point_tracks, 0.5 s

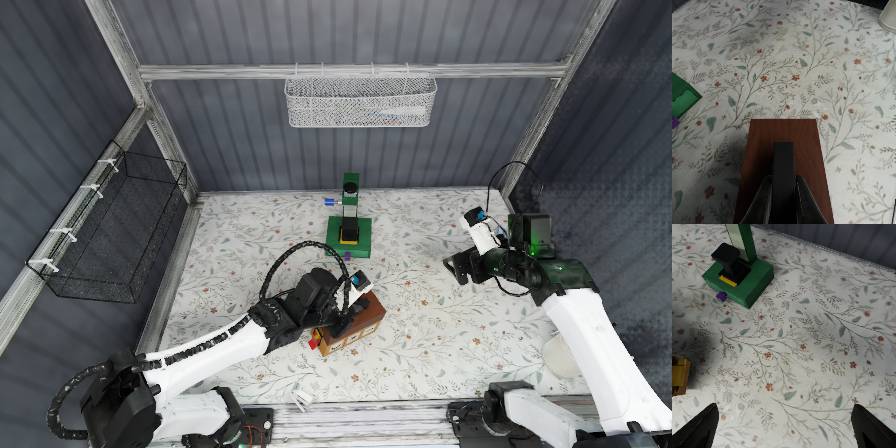R 297 73 759, -31 -4 95, 90 -34 28, 92. L 46 197 770, 68 10 73, 50 67 -55, 14. Camera 880, -1 -63 -77
0: (505.2, 263.5, 0.645)
1: (444.3, 264.6, 0.743)
2: (482.3, 246.7, 0.774)
10: (319.5, 312.4, 0.683)
11: (359.5, 313.2, 0.761)
12: (351.8, 301.5, 0.780)

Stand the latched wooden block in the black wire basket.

0: (505.2, 263.3, 0.645)
1: (444.3, 264.5, 0.743)
2: (482.3, 246.5, 0.774)
10: (308.4, 299.4, 0.641)
11: (351.5, 290.1, 0.723)
12: (346.2, 283.3, 0.732)
